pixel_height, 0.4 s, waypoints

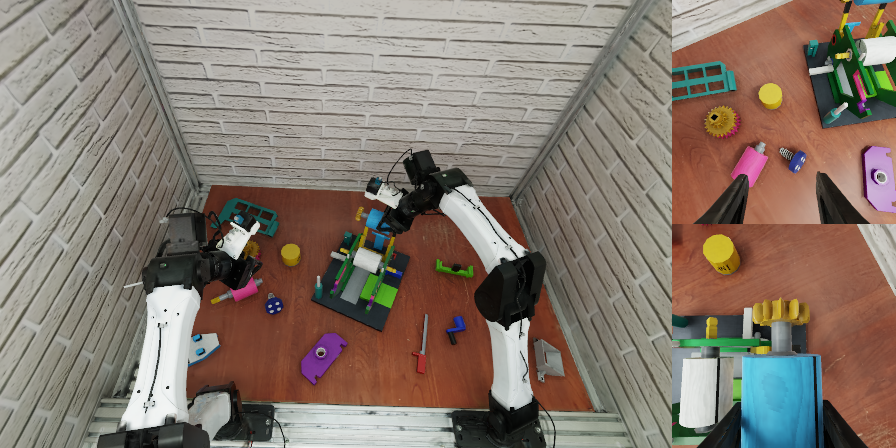R 157 714 569, -47 85 23, 41 -1 91, 53. L -173 656 400, 38 73 57, 84 0 -55, 49. Camera 905, 3 79 61, 100 -4 0

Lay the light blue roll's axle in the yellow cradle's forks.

R384222184499500499489 L249260249500500500501
